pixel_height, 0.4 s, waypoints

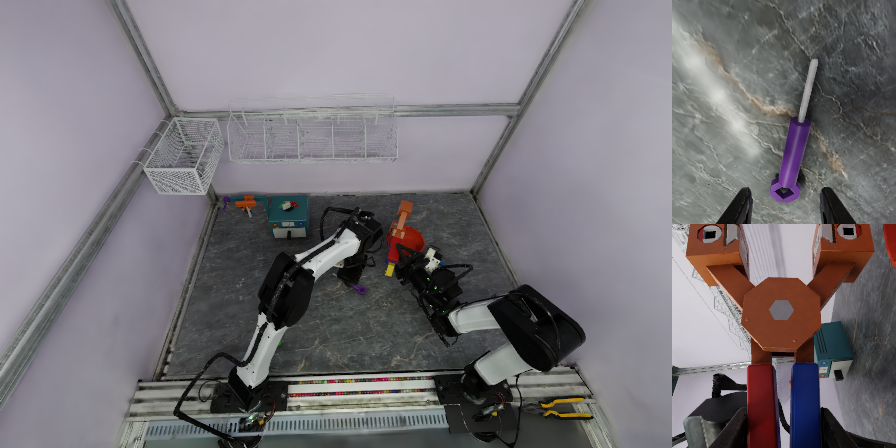R 191 714 462, -49 -2 87, -15 99 -6, 40. L 49 812 422, -2 100 -1, 40 2 92, 43. Camera 873, 0 78 63, 100 0 0

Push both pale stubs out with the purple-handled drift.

R398252159500500500460 L352281035500517500497
